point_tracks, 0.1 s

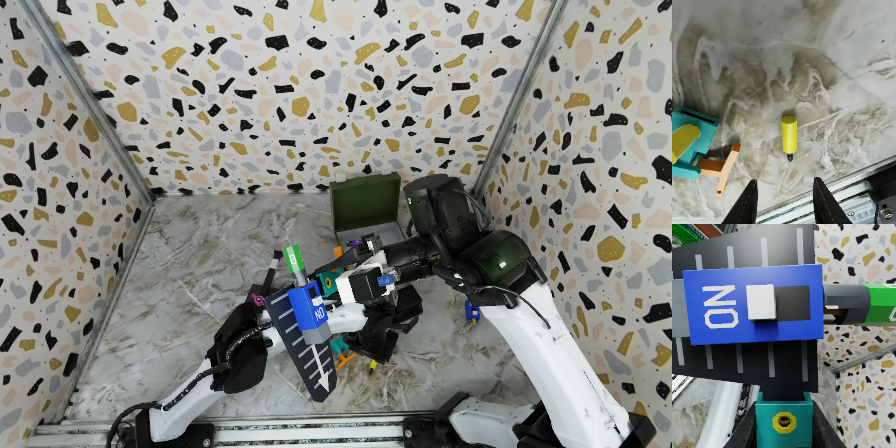R -11 85 496, -93 29 22, -29 -96 2, 34. L 84 307 807, 7 69 72, 89 28 -35, 36. Camera 884, 0 -64 -77
0: (409.2, 260.4, 0.469)
1: (333.5, 300.1, 0.495)
2: (322.7, 264.5, 0.496)
10: (372.1, 330.4, 0.721)
11: (382.8, 359.1, 0.797)
12: (360.7, 349.2, 0.817)

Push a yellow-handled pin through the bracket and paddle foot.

0: (409.2, 260.4, 0.469)
1: (330.1, 288.8, 0.496)
2: (326.1, 275.6, 0.496)
10: (372.4, 328.5, 0.721)
11: (384.5, 357.3, 0.797)
12: (362.2, 348.1, 0.817)
